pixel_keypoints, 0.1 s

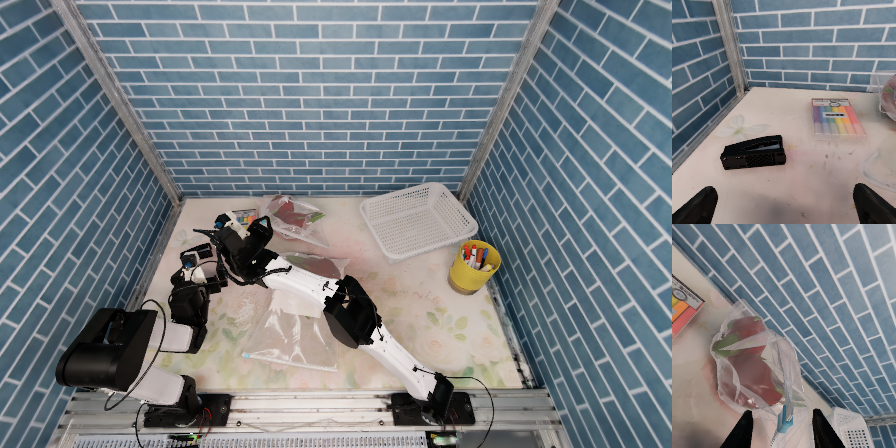R -218 -1 900, 8 -58 81, 58 -63 -52, 40. L -399 124 902, -24 -63 74, 97 -15 19, 94. Camera 889, 0 -64 -77

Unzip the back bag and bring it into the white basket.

R416538502423509501432490502 L363610500
